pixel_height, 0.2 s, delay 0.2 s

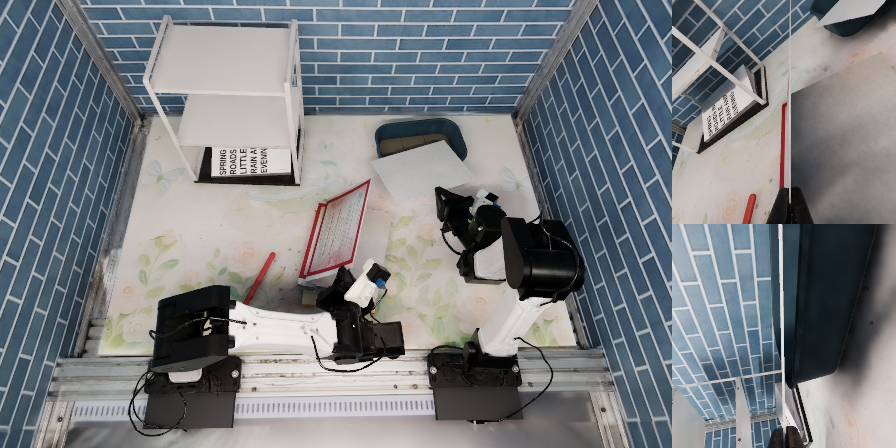R 276 863 543, -35 19 92, 5 98 -19, 1. L 30 808 306, -4 34 94, 79 58 -18, 2. Camera 963, 2 89 46, 100 -2 0

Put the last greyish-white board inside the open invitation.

R440207122508473495499 L343272156500500500498
